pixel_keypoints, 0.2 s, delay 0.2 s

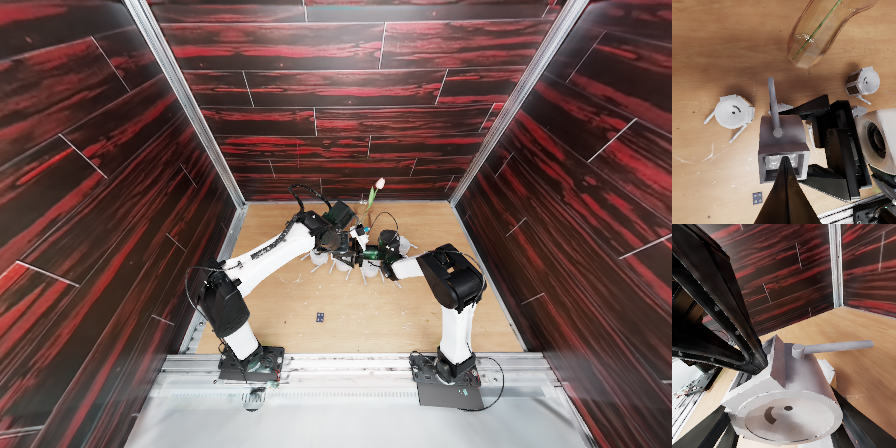R 13 100 760, -99 -4 11, 12 -51 85, 72. L 6 78 717, 20 27 94, 98 -3 -20, 0. Camera 795, -1 -63 -78

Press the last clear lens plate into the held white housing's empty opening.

R534541484501547500503533453 L494528556502538548497538547
